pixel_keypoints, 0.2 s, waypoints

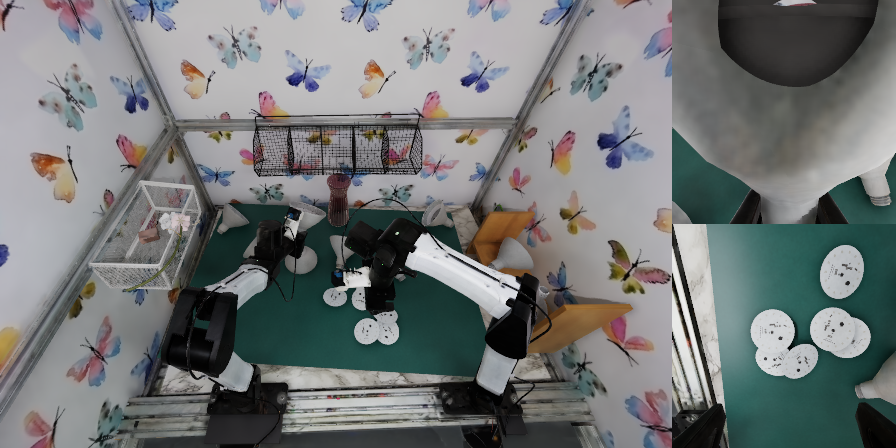R 95 186 740, -11 65 75, -1 -76 65, 91. L -116 26 910, 37 -37 85, 89 39 -21, 33. Camera 885, 1 -66 -75

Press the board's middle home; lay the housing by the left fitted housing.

R539586534532651529530589533 L439523548459510554454506547
